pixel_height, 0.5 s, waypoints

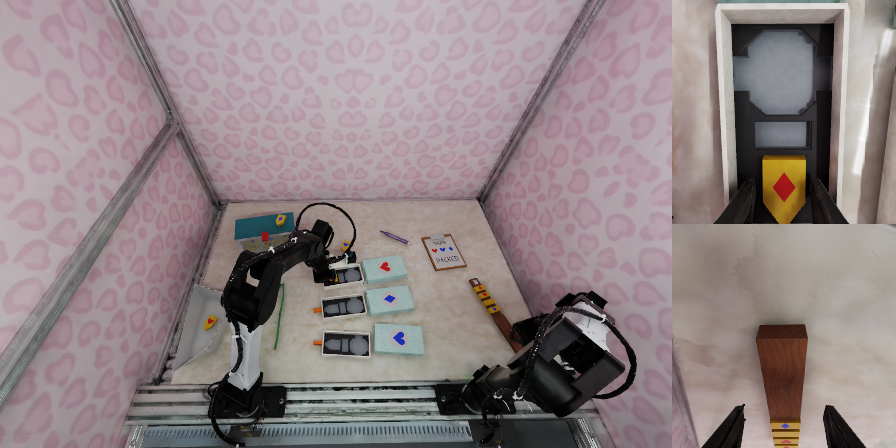R 536 834 271, -5 98 20, -96 0 -27, 52. L -22 868 478, 33 94 5, 17 0 -98, 38. Camera 893, 0 77 64, 100 0 0

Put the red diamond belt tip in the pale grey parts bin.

R521334059500500500499 L331277024500500500495
